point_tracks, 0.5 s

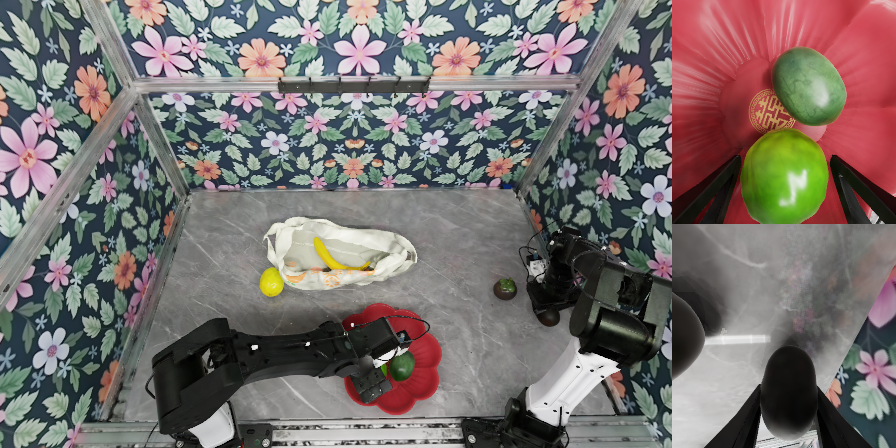R 545 219 914, 21 68 70, 98 -18 -11, 49. L 80 333 811, 33 48 81, 41 71 -58, 92. Camera 882, 0 -63 -78
0: (557.2, 282.3, 0.830)
1: (532.4, 310.4, 0.918)
2: (560.1, 306.2, 0.911)
10: (356.1, 360.1, 0.714)
11: (382.6, 392.6, 0.779)
12: (359.9, 346.6, 0.844)

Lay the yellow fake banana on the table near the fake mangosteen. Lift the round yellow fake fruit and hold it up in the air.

0: (555.1, 279.9, 0.833)
1: (525.5, 305.9, 0.928)
2: (561.9, 300.9, 0.917)
10: (356.0, 360.0, 0.714)
11: (382.6, 392.7, 0.779)
12: (360.0, 346.5, 0.844)
